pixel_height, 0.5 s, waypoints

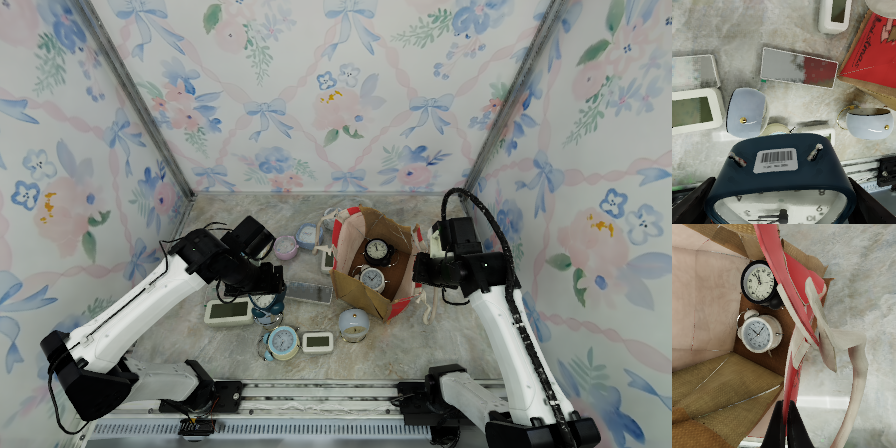R 212 638 361, -19 86 47, 96 26 -9, 4. L -175 653 323, 19 96 19, 98 -19 -2, 87. Camera 884, 0 78 63, 100 0 0

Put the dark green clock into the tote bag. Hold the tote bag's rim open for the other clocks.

R420271247501500500496 L325242343522501465459
